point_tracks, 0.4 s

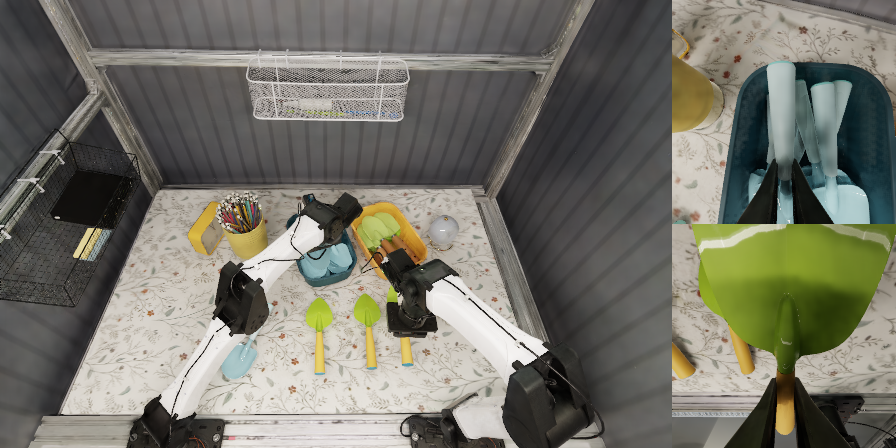R 160 251 812, -1 62 79, 100 1 0, 19. L -65 44 1001, -28 13 95, 92 -25 31, 16. Camera 893, 0 -62 -79
0: (414.4, 309.9, 0.717)
1: (396.5, 331.7, 0.812)
2: (413.3, 331.9, 0.812)
10: (323.7, 235.0, 0.887)
11: (319.1, 237.5, 1.006)
12: (307.5, 240.8, 0.995)

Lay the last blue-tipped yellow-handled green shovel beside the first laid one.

0: (414.4, 309.9, 0.717)
1: (400.6, 331.8, 0.812)
2: (409.2, 331.9, 0.812)
10: (323.7, 235.4, 0.886)
11: (320.8, 237.4, 1.007)
12: (305.9, 241.6, 0.993)
